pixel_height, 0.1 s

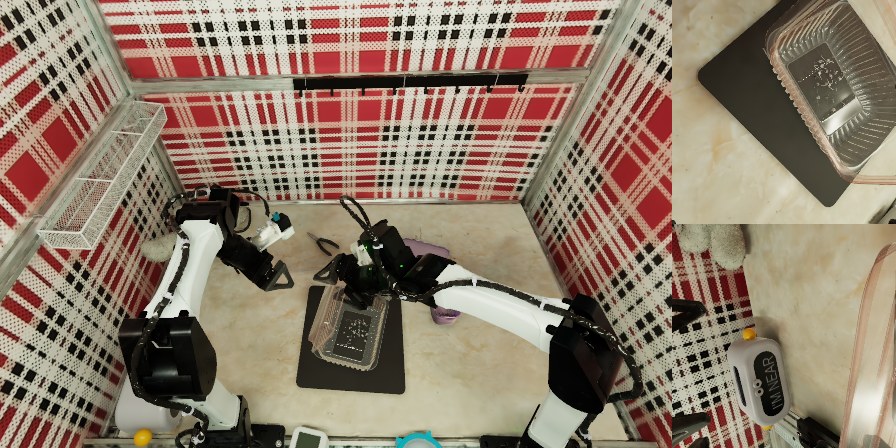R -34 681 419, -79 58 20, 56 81 -17, 70. L -150 673 448, 53 85 9, 62 -31 -72, 93. Camera 899, -2 75 66, 100 3 0

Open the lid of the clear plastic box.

R321280235503501504499 L275273240499492499501
